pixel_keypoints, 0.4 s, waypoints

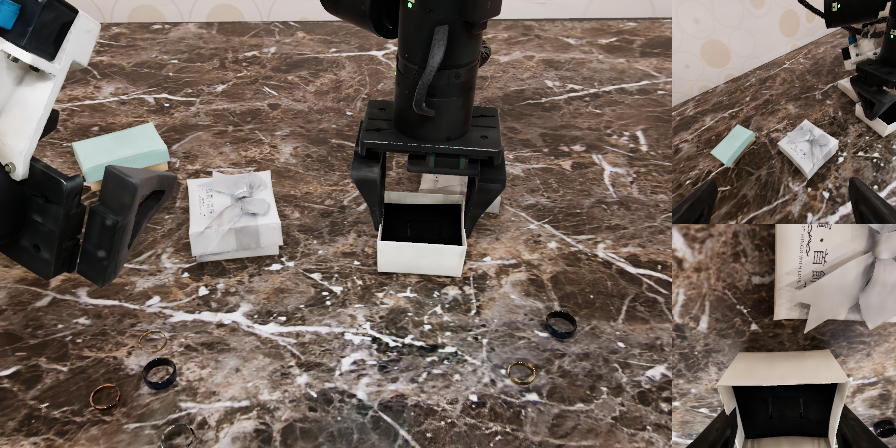R 71 -6 560, 0 79 61, 99 8 -11, 68. L -154 -45 444, 39 -31 86, 86 46 -22, 94. Camera 397, -1 -76 -65

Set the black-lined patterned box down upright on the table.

R600293501537486500639498501 L119473496338452494197334498
